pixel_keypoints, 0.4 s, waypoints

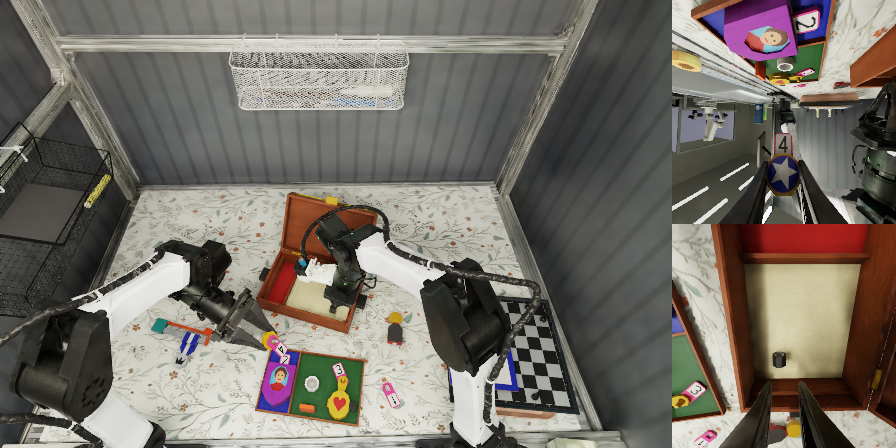R 4 172 914, -19 56 81, 31 -74 59, 29. L -136 221 748, 80 59 11, 42 -68 59, 33. Camera 882, 0 -63 -77

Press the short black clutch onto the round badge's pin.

R513576499499623500505601496 L378618500433664487428678513
